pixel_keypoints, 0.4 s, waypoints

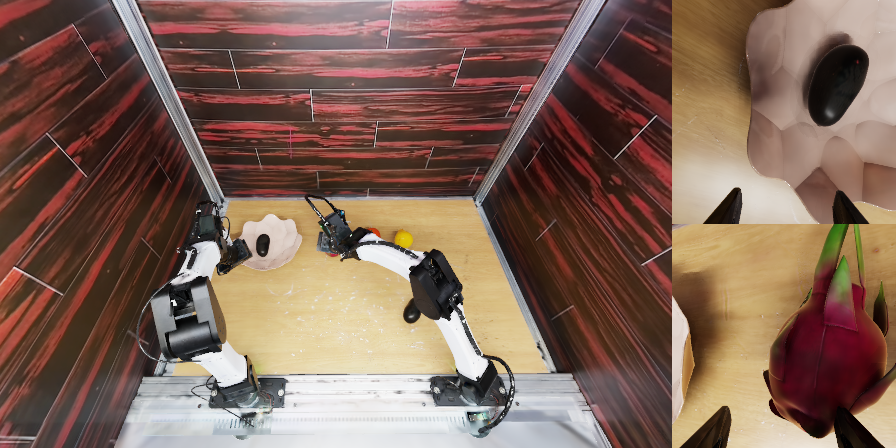R -21 70 985, -27 5 96, 95 17 26, 66. L -315 116 920, 10 23 97, 85 -53 4, 56. Camera 897, 0 -63 -78

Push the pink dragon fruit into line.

R493540498470526482487534494 L376560469406543469393565480
